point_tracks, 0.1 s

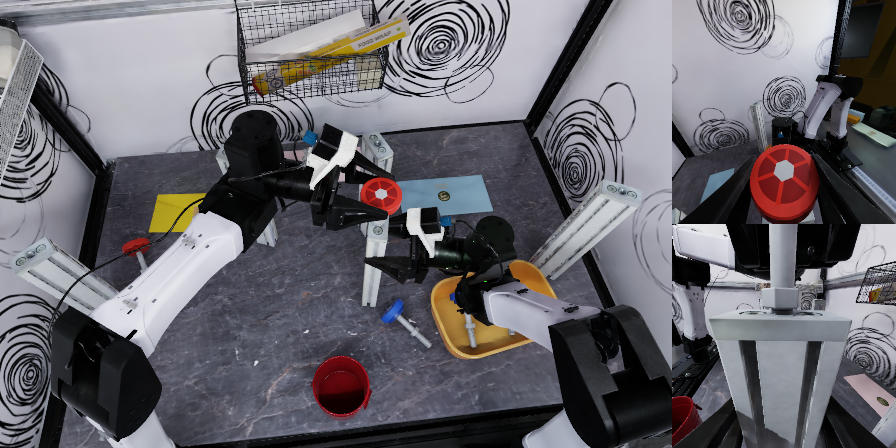R 64 34 706, -99 -12 4, 12 -86 49, 61. L 64 -39 579, 97 19 -12, -22 86 -46, 58. Camera 865, -1 -50 -87
0: (444.7, 252.2, 0.701)
1: (372.0, 265.4, 0.686)
2: (375.6, 223.3, 0.725)
10: (298.8, 181.0, 0.594)
11: (376.8, 220.0, 0.561)
12: (386.4, 173.5, 0.597)

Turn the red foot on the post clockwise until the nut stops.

0: (444.4, 253.1, 0.702)
1: (372.5, 262.4, 0.692)
2: (374.3, 231.4, 0.721)
10: (305.9, 171.5, 0.603)
11: (376.1, 215.3, 0.565)
12: (390.8, 182.7, 0.591)
